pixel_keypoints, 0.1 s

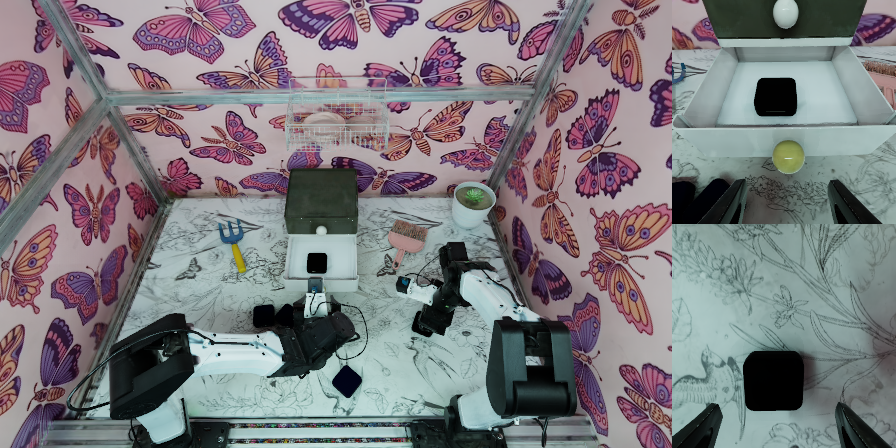R 239 232 892, -18 54 83, 41 -72 56, 82. L -43 188 859, 2 -44 90, 100 2 -2, 57. Camera 907, -1 -64 -77

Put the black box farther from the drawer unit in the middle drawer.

R605616544580666541591613541 L479664500499613500465612500
